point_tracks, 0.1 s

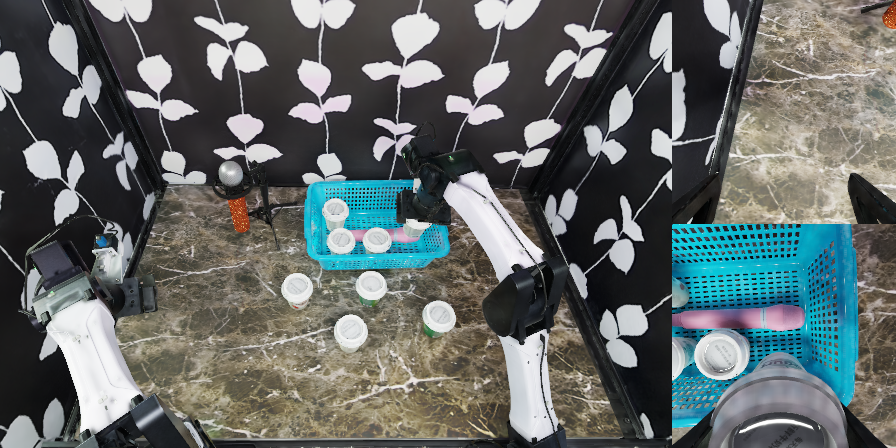R 190 -13 915, 0 33 95, 100 5 -2, 71. L -403 139 767, -12 9 99, 98 -13 13, 93. Camera 879, 2 -64 -77
0: (429.4, 198.5, 0.802)
1: (398.3, 217.6, 0.916)
2: (437.6, 219.4, 0.915)
10: (99.1, 302.1, 0.649)
11: (158.7, 291.2, 0.775)
12: (97.5, 300.2, 0.760)

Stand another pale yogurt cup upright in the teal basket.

0: (428.6, 201.5, 0.828)
1: (400.7, 217.3, 0.945)
2: (437.2, 220.4, 0.940)
10: (99.2, 302.0, 0.649)
11: (159.0, 291.1, 0.775)
12: (97.5, 300.3, 0.760)
